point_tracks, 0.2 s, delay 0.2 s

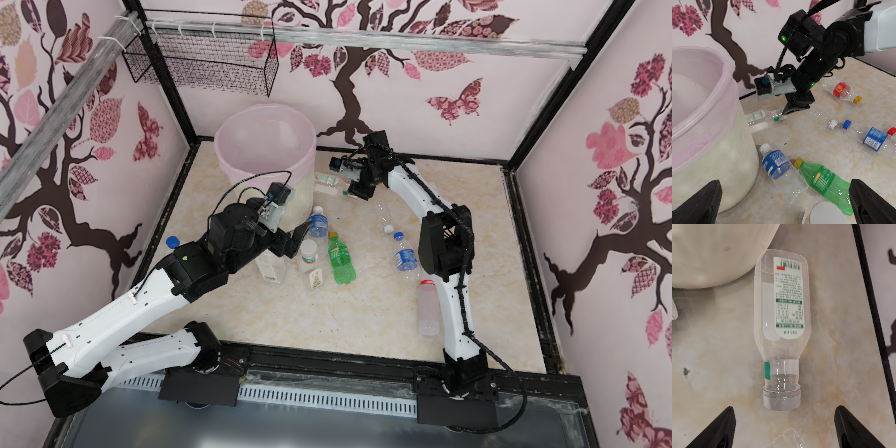R 55 -127 1064, -40 6 91, 29 -94 18, 63. L -97 -20 754, 51 -44 73, 80 55 -23, 84. Camera 935, 2 -54 -84
0: (373.6, 175.1, 0.954)
1: (350.1, 194.9, 1.056)
2: (357.8, 169.9, 1.072)
10: (252.7, 241.4, 0.665)
11: (309.8, 228.1, 0.742)
12: (272.8, 201.9, 0.766)

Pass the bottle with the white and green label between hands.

0: (372.2, 178.9, 0.987)
1: (349.3, 197.2, 1.090)
2: (356.8, 173.0, 1.104)
10: (251.0, 237.6, 0.653)
11: (310.4, 221.9, 0.723)
12: (272.3, 195.3, 0.748)
